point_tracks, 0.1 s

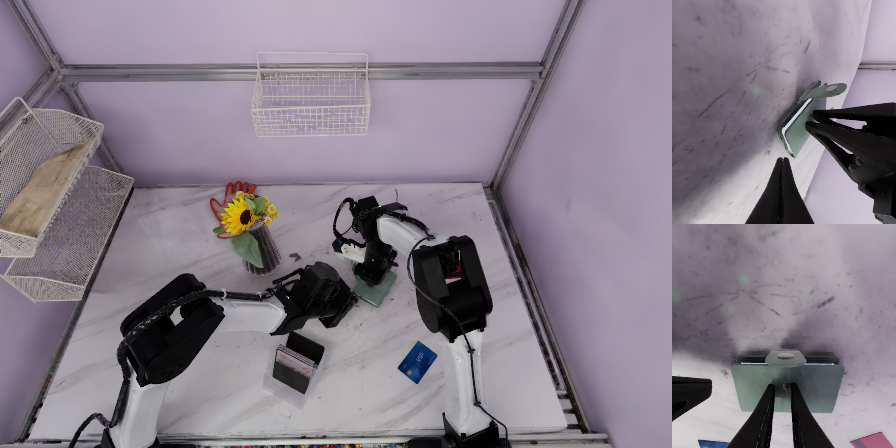R 90 140 982, -5 62 78, 53 -65 54, 14. L 41 184 944, 62 8 78, 51 -80 -31, 0. Camera 882, 0 -63 -78
0: (378.3, 252.9, 0.888)
1: (368.7, 284.6, 0.972)
2: (375.2, 274.8, 0.991)
10: (320.8, 303.9, 0.850)
11: (355.1, 297.1, 0.940)
12: (350.7, 303.2, 0.947)

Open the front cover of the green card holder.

0: (377.8, 253.2, 0.889)
1: (368.6, 283.5, 0.977)
2: (373.7, 275.8, 0.991)
10: (320.8, 303.9, 0.850)
11: (355.1, 297.0, 0.940)
12: (350.7, 303.3, 0.947)
